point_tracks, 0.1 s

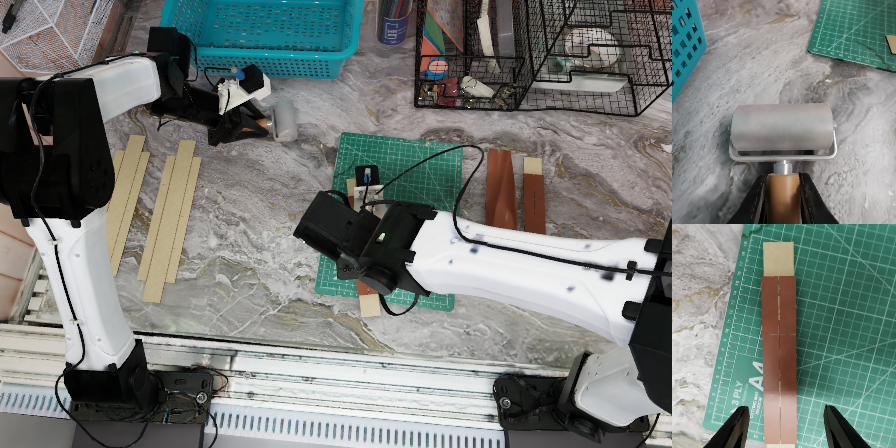R 51 36 688, 0 -2 100, 100 -8 -1, 52. L -137 -178 828, 77 13 63, 16 91 -38, 22. Camera 721, -4 -36 -93
0: (376.3, 255.1, 0.568)
1: (345.7, 249.8, 0.688)
2: (393.6, 245.7, 0.687)
10: (196.8, 106.0, 0.752)
11: (261.4, 135.4, 0.819)
12: (259.3, 116.0, 0.836)

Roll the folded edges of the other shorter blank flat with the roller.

0: (367.4, 241.4, 0.581)
1: (339.0, 240.6, 0.701)
2: (386.1, 235.7, 0.700)
10: (198.0, 109.0, 0.759)
11: (263.0, 131.2, 0.826)
12: (262.2, 121.9, 0.834)
